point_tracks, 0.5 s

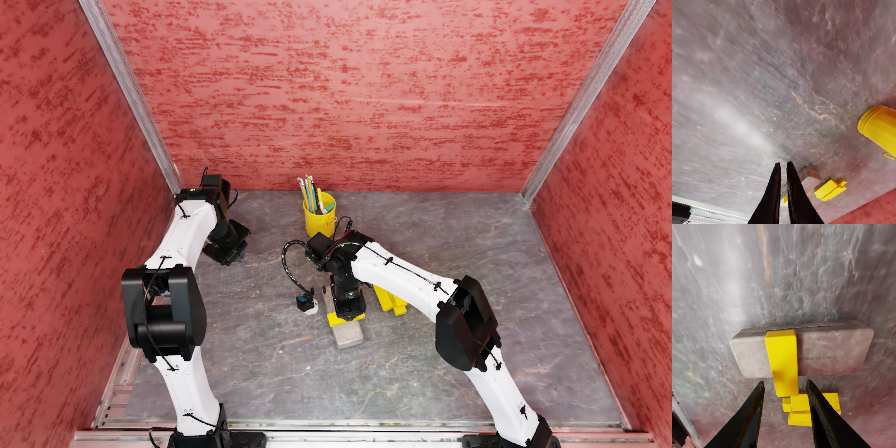R 27 207 879, 1 64 77, -22 -75 62, 39. L -244 83 908, 10 52 85, 56 -73 39, 5. Camera 888, 1 -63 -78
0: (347.6, 284.1, 0.787)
1: (350.0, 320.6, 0.861)
2: (344.2, 298.6, 0.898)
10: (220.9, 233.4, 0.806)
11: (241.7, 253.5, 0.912)
12: (235.2, 261.1, 0.903)

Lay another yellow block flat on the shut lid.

0: (369.1, 269.4, 0.791)
1: (363.2, 306.6, 0.866)
2: (368.2, 285.9, 0.901)
10: (221.0, 233.3, 0.806)
11: (241.6, 253.7, 0.912)
12: (235.4, 260.9, 0.903)
